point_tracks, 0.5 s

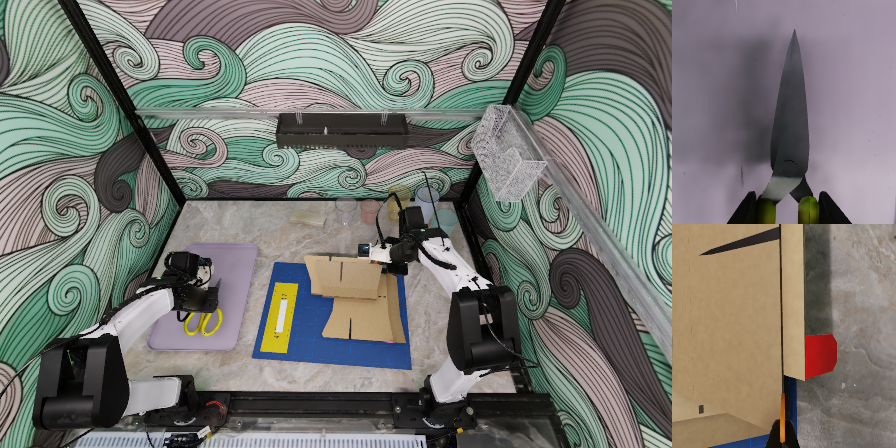R 134 113 894, -39 31 87, 6 -93 37, 2. L -375 233 889, 0 36 93, 100 1 -1, 34. Camera 887, 0 -65 -76
0: (404.5, 252.8, 0.790)
1: (380.9, 265.6, 0.890)
2: (380.9, 258.5, 0.898)
10: (191.1, 297.3, 0.777)
11: (218.5, 302.8, 0.888)
12: (200.3, 302.6, 0.889)

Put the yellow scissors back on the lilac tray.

0: (404.6, 252.8, 0.790)
1: (380.9, 265.3, 0.891)
2: (381.0, 258.8, 0.898)
10: (194.0, 296.4, 0.798)
11: (219.2, 299.0, 0.912)
12: (206.4, 298.3, 0.914)
